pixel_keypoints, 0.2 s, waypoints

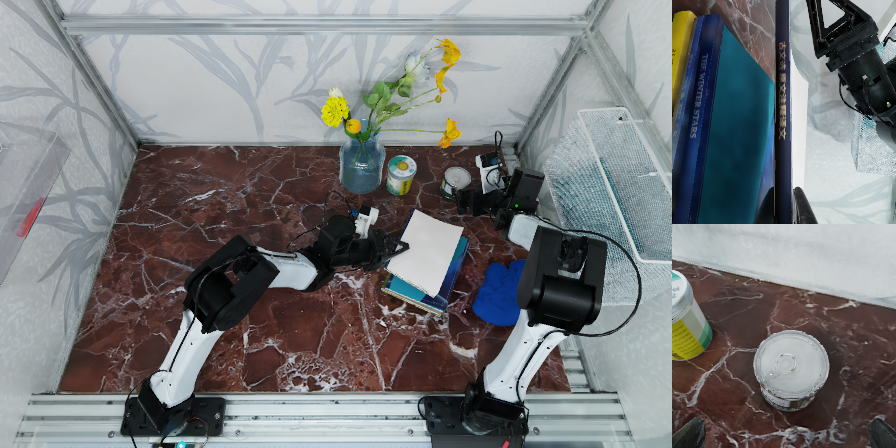R 347 -94 1019, -24 -43 87, 96 -26 13, 91. L 156 56 938, 95 -6 29, 23 -47 -85, 9. Camera 921, 0 -52 -85

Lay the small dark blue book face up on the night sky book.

R661471519612455513652439521 L523542498572529497570533489
